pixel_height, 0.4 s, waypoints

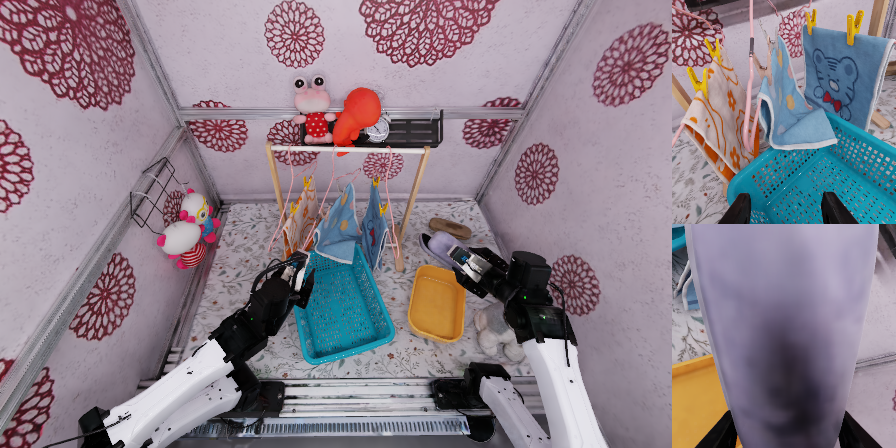R 336 621 396, -22 49 84, 59 -62 51, 62. L -86 634 379, 33 30 90, 91 17 -39, 47. Camera 896, 0 76 64, 100 0 0

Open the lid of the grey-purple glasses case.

R481248233506521457496 L303267267502497500499
